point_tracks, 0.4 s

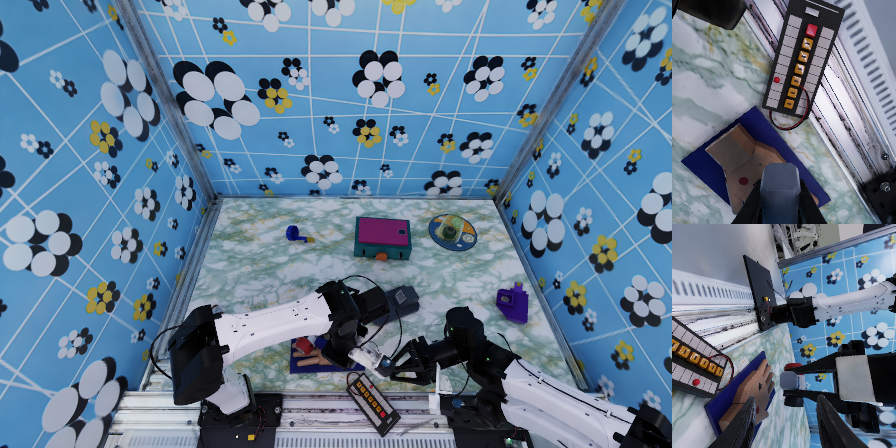R 133 335 685, -95 32 -2, -24 -76 -60, 44. L 31 322 721, 13 74 66, -54 60 -58, 24. Camera 883, 0 -64 -77
0: (443.9, 353.8, 0.687)
1: (396.0, 377.5, 0.704)
2: (392.5, 364.3, 0.666)
10: (343.3, 333.2, 0.642)
11: (343.9, 366.6, 0.708)
12: (353.4, 350.8, 0.733)

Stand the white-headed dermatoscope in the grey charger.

0: (443.9, 353.8, 0.687)
1: (396.0, 377.4, 0.704)
2: (392.5, 364.4, 0.666)
10: (343.3, 340.2, 0.611)
11: (350.6, 368.8, 0.684)
12: (357.7, 363.4, 0.690)
